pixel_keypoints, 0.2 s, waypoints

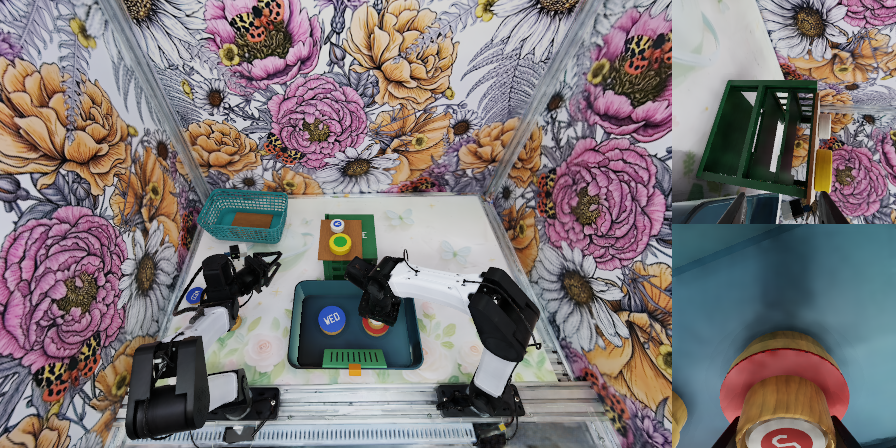R 117 269 849, 2 64 77, 94 24 -23, 50. L -169 104 853, 65 -40 65, 20 -73 -65, 43. Camera 886, -2 -64 -77

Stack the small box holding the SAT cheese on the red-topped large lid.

R545612500531635499550645501 L400602485435560516429591509
